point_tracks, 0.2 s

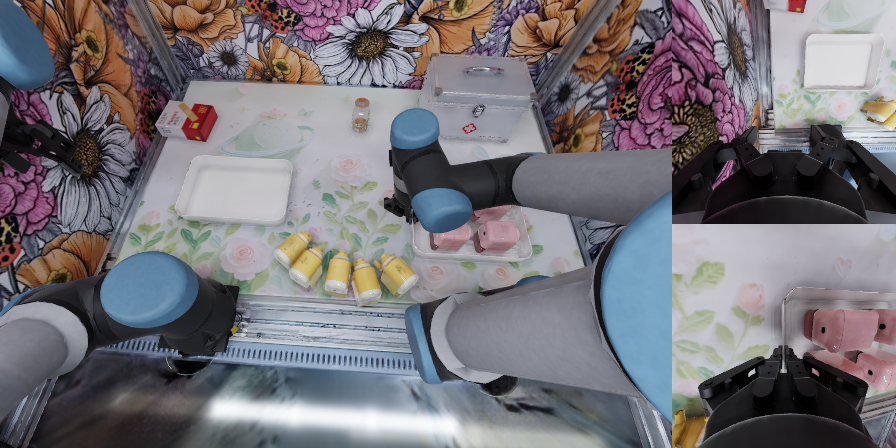R 181 -16 739, 20 47 86, 98 -4 -20, 3. L -470 -91 512, 1 47 88, 100 6 -4, 85. Camera 689, 0 -47 -88
0: (412.9, 188.6, 0.636)
1: (407.2, 217.5, 0.742)
2: (417.3, 217.1, 0.737)
10: (-24.7, 110.9, 0.406)
11: (81.1, 170.2, 0.510)
12: (19.7, 166.9, 0.514)

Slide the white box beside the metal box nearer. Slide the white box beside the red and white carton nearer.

0: (413.0, 188.6, 0.636)
1: (407.9, 217.5, 0.742)
2: (416.7, 217.1, 0.737)
10: (-41.6, 107.9, 0.391)
11: (70.3, 170.0, 0.496)
12: (6.6, 166.1, 0.499)
